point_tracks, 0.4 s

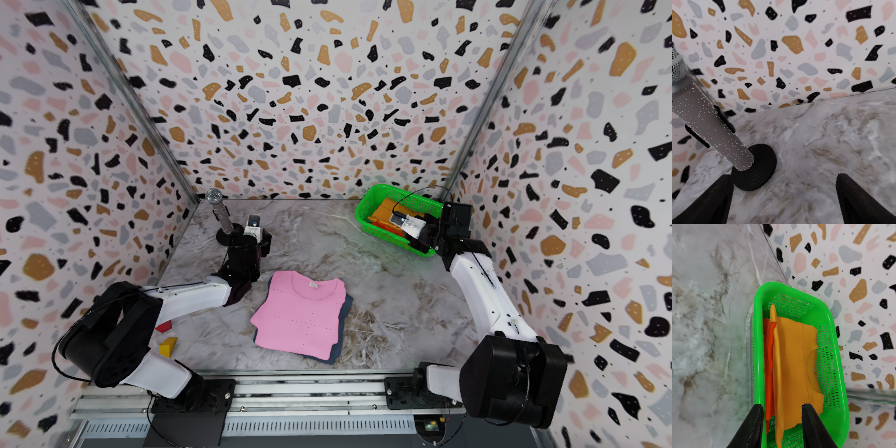R 224 10 732, -30 -20 93, 46 -89 -5, 25. L -280 24 781, -24 -60 76, 93 9 36, 74. Camera 798, 1 -64 -77
0: (435.0, 237.2, 0.620)
1: (404.9, 233.7, 0.733)
2: (411.8, 220.8, 0.731)
10: (249.9, 256.7, 0.689)
11: (266.0, 232.2, 0.798)
12: (235.9, 230.0, 0.764)

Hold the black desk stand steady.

0: (435.1, 237.2, 0.620)
1: (404.9, 233.8, 0.733)
2: (411.9, 220.6, 0.731)
10: (238.3, 251.7, 0.714)
11: (250.0, 223.4, 0.810)
12: (219.5, 227.2, 0.775)
